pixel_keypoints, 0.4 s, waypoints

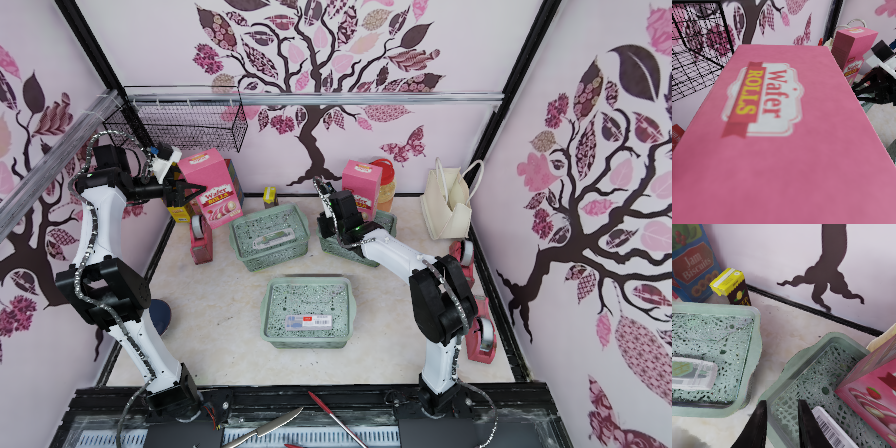R -30 -25 921, -38 -24 89, 89 -36 28, 22. L -379 -112 810, 75 -20 63, 60 61 -52, 61. Camera 891, 0 -64 -77

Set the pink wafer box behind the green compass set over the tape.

R459488560442488551448483547 L311446500364444513358431486
